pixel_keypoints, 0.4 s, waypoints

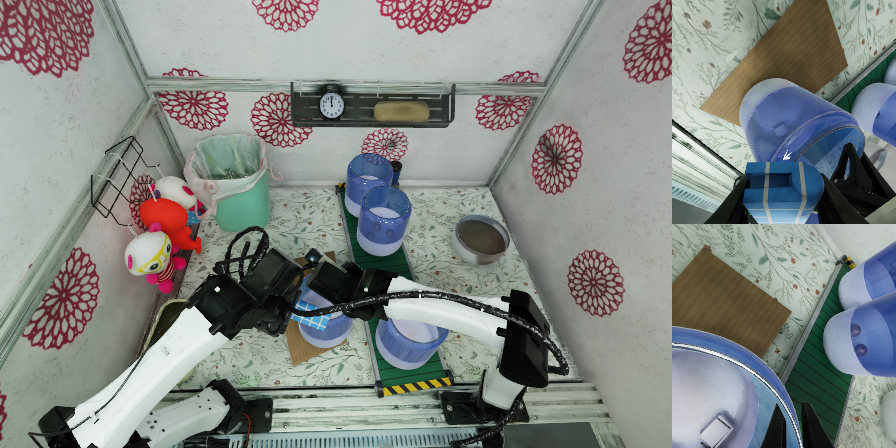R 16 130 795, -11 -13 99, 67 -74 -2, 10. L -105 181 690, 20 26 94, 38 -91 17, 44. Camera 888, 2 -62 -78

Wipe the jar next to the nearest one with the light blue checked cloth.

R511603508502582506507574507 L428626515453621506450634517
